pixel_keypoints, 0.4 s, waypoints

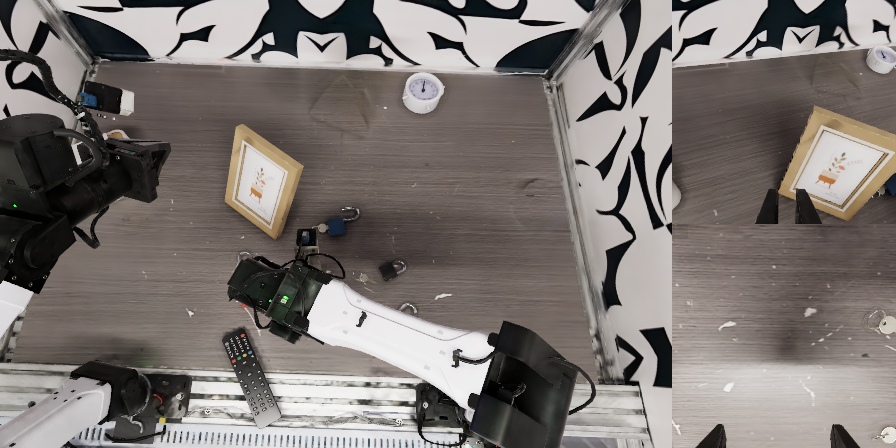R -44 132 688, 3 11 99, 100 -1 -2, 61. L -265 -112 578, 31 -53 79, 95 25 -21, 13. Camera 777, 1 -34 -94

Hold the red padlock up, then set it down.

R416605534401612517445585537 L261443500333391500316385499
